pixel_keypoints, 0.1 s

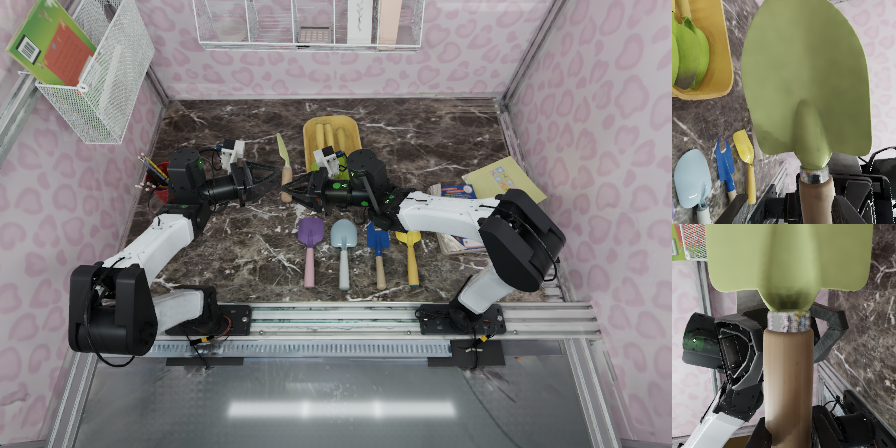R -102 -72 772, -97 -5 24, 19 46 87, 23. L -142 -107 805, 91 -27 31, 21 -34 -92, 46. Camera 877, -1 -46 -89

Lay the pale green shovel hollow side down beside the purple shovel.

R493461482446465539451472510 L376457504432444529425462528
